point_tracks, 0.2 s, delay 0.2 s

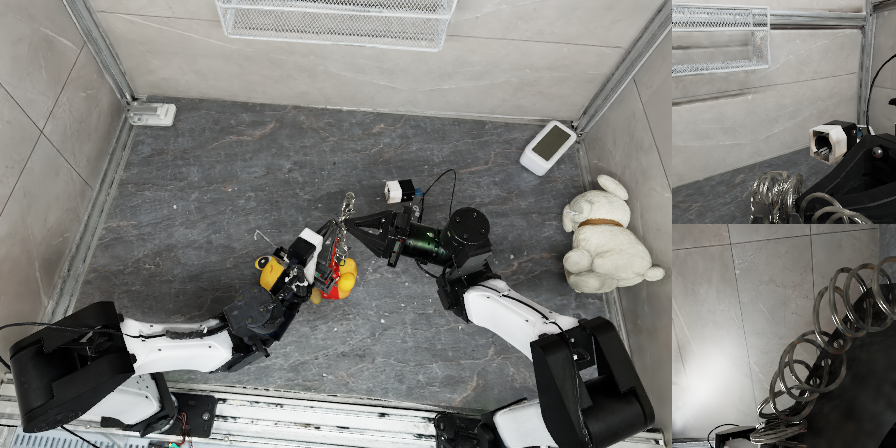R 28 3 758, -97 -24 7, -7 54 84, 1. L -10 11 748, 53 -81 25, 85 50 -16, 13. Camera 924, 1 -46 -89
0: (423.0, 243.4, 0.749)
1: (353.2, 222.3, 0.749)
2: (351.9, 229.0, 0.767)
10: (289.5, 292.6, 0.718)
11: (338.3, 235.9, 0.745)
12: (321.6, 225.9, 0.751)

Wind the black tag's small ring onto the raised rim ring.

0: (424.9, 240.0, 0.729)
1: (352.9, 219.4, 0.736)
2: (353.3, 222.7, 0.756)
10: (289.2, 293.3, 0.720)
11: (338.4, 237.3, 0.748)
12: (321.2, 226.9, 0.754)
